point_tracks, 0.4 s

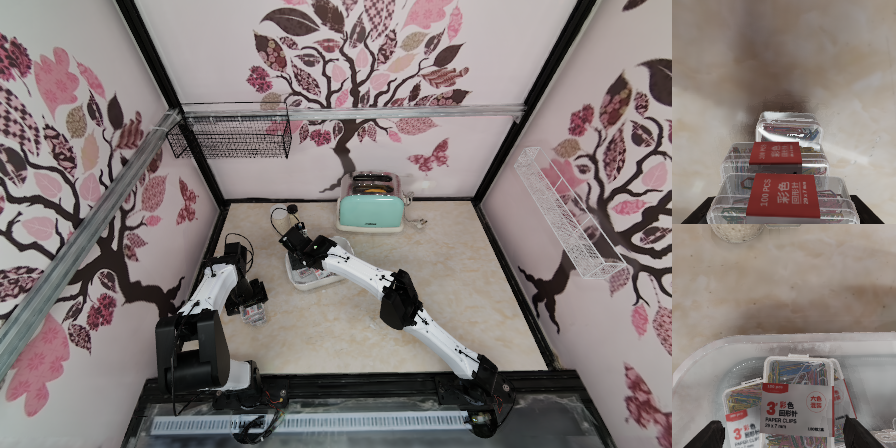R -106 115 960, -17 10 98, 95 -24 19, 70. L -266 257 850, 2 63 78, 91 -33 25, 68. Camera 886, -1 -64 -76
0: (308.5, 257.0, 0.843)
1: (293.5, 259.7, 0.952)
2: (318.2, 253.0, 0.969)
10: (240.0, 288.9, 0.756)
11: (264.9, 300.2, 0.861)
12: (237.1, 311.6, 0.839)

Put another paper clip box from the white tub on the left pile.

0: (309.6, 259.5, 0.862)
1: (295.9, 262.7, 0.973)
2: (320.0, 255.7, 0.988)
10: (239.7, 289.2, 0.760)
11: (262.7, 301.8, 0.862)
12: (238.2, 311.6, 0.842)
